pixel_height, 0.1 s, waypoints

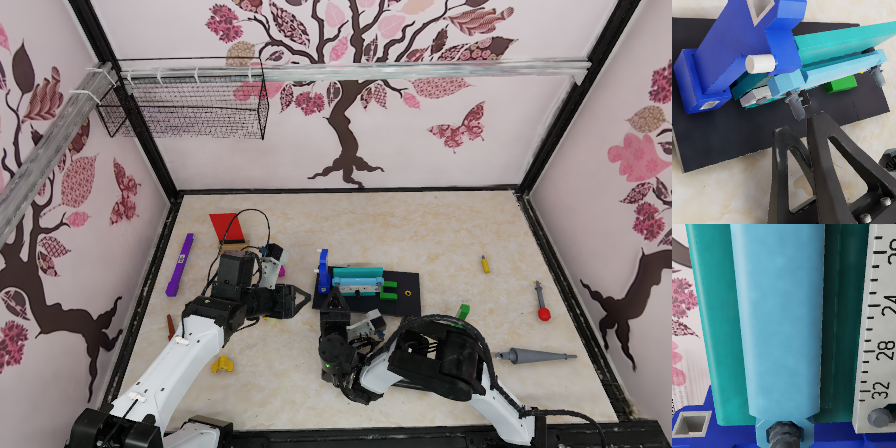R -5 807 441, 0 1 100, -1 100 -1, 34. L -87 740 404, 65 63 44, 76 -53 -37, 40. Camera 894, 0 77 64, 100 0 0

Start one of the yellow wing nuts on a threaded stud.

R335302087500501499499 L288297147510509523521
